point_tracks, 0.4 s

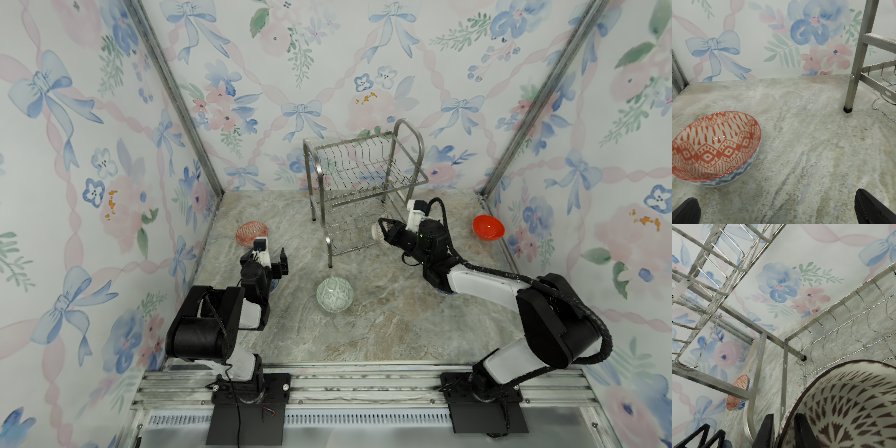R 143 -5 847, -56 -51 66, 64 24 73, 13. L -219 89 901, -4 -62 78, 100 0 5, 93. Camera 877, 1 -63 -78
0: (412.5, 244.2, 0.768)
1: (380.4, 220.9, 0.835)
2: (386.1, 223.5, 0.859)
10: (261.8, 280.6, 0.807)
11: (285.6, 251.4, 0.904)
12: (250.3, 251.6, 0.898)

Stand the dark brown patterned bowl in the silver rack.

0: (396.7, 234.4, 0.825)
1: (365.9, 210.5, 0.867)
2: (366.9, 213.0, 0.885)
